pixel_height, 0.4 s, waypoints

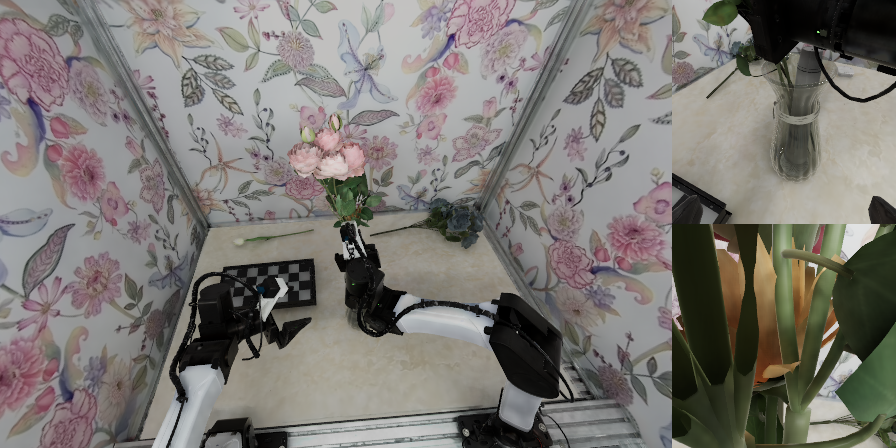R 40 544 480, 5 -3 100, 97 -24 -6, 4. L -112 611 320, 82 27 50, 52 -1 -85, 95. Camera 832, -2 72 69, 100 3 0

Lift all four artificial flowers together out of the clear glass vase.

R358223332504500504496
